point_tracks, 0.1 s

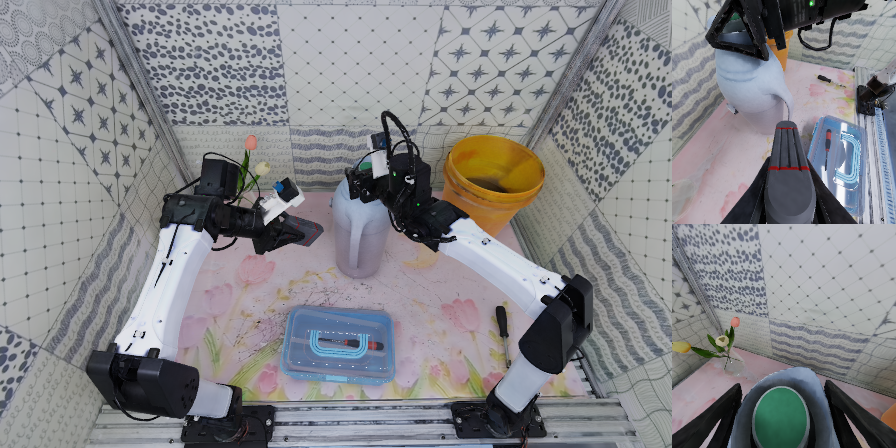R 67 -132 773, -39 -56 73, 92 -30 26, 78. L -85 15 704, 76 14 63, 35 73 -58, 26. Camera 885, 0 -63 -77
0: (391.6, 192.7, 0.686)
1: (345.7, 172.8, 0.761)
2: (383.8, 161.8, 0.786)
10: (242.4, 222.9, 0.628)
11: (298.9, 239.4, 0.690)
12: (292.8, 223.2, 0.717)

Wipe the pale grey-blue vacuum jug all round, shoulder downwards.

0: (399.2, 191.2, 0.683)
1: (345.8, 178.7, 0.742)
2: (373.2, 162.6, 0.776)
10: (242.5, 223.0, 0.628)
11: (298.1, 237.0, 0.694)
12: (293.8, 225.5, 0.713)
